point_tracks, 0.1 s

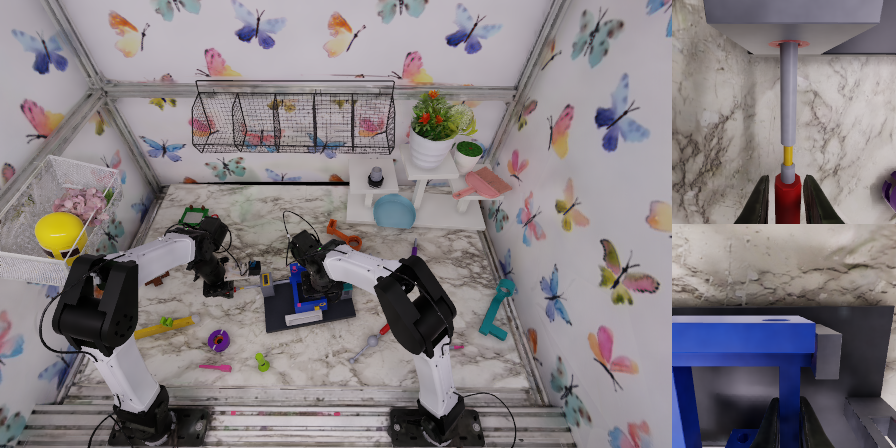R -40 181 926, -6 43 90, 98 -14 13, 12. L -295 183 924, 15 60 79, 20 76 -62, 27. Camera 881, 1 -63 -77
0: (322.7, 276.9, 0.818)
1: (315.8, 290.2, 0.924)
2: (327.2, 288.3, 0.928)
10: (209.6, 268.6, 0.830)
11: (229.1, 297.8, 0.910)
12: (229.0, 282.7, 0.939)

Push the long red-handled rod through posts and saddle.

0: (322.7, 276.9, 0.818)
1: (317.9, 289.8, 0.925)
2: (325.1, 288.6, 0.928)
10: (209.1, 268.4, 0.828)
11: (228.5, 297.8, 0.907)
12: (228.5, 282.7, 0.936)
